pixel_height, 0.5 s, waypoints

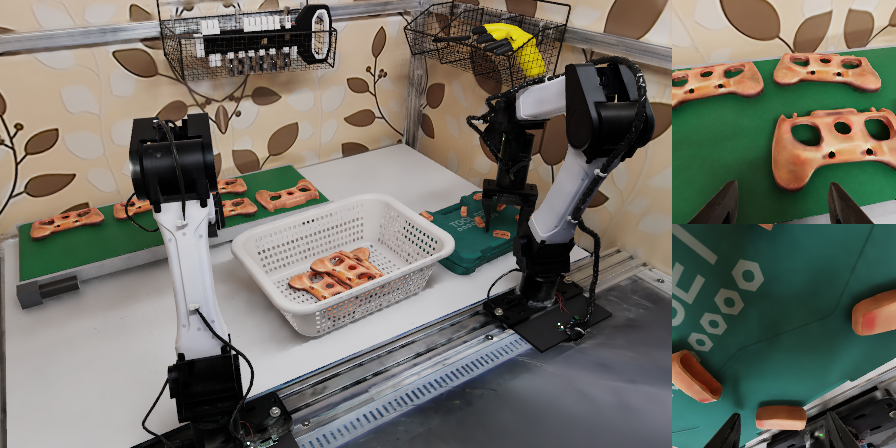R 334 559 897, -4 99 -15, 96 0 -28, 53. L -294 542 934, -28 44 86, 95 0 31, 55. Camera 634, 0 52 85, 100 1 0

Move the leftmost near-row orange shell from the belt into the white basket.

R503227075500500500447 L200218071501501500501
